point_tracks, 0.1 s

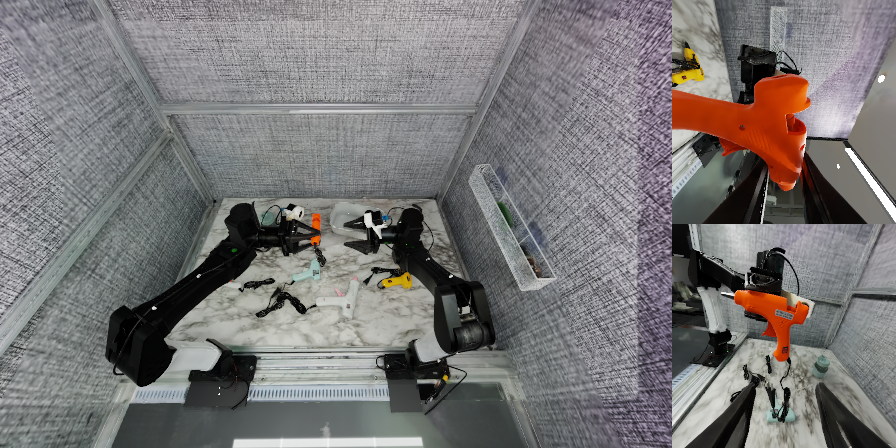R 37 32 730, -100 0 0, 0 -87 49, 58. L -56 34 646, 100 0 2, 1 -65 -76, 32. Camera 887, 0 -63 -78
0: (387.6, 234.6, 0.730)
1: (348.6, 246.2, 0.710)
2: (348.0, 223.2, 0.749)
10: (270.6, 236.7, 0.644)
11: (314.7, 230.7, 0.627)
12: (315.7, 242.4, 0.666)

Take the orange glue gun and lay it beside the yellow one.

0: (387.3, 234.6, 0.730)
1: (348.2, 246.2, 0.710)
2: (347.6, 223.3, 0.749)
10: (270.6, 236.7, 0.644)
11: (315.1, 234.4, 0.639)
12: (315.4, 239.0, 0.654)
